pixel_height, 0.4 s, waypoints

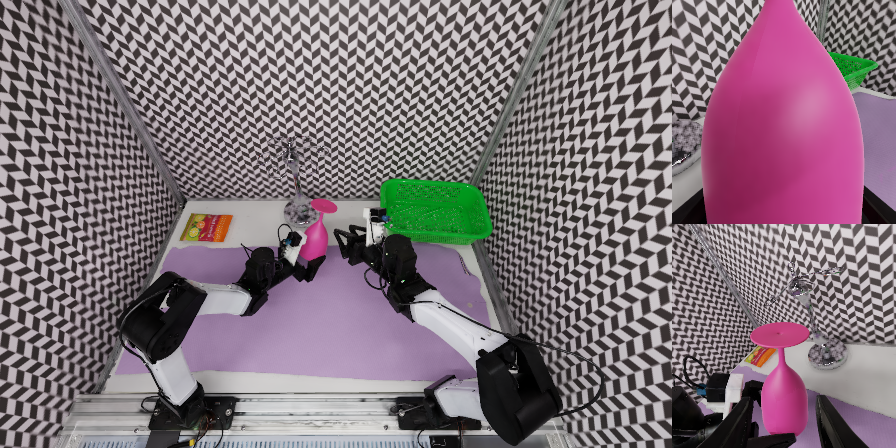R 24 609 483, -64 9 77, 73 41 56, 51. L -72 739 512, 69 18 70, 71 -1 -70, 82. Camera 881, 0 77 64, 100 0 0

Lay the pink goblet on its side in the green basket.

R320214262501500496499 L312251141500500500488
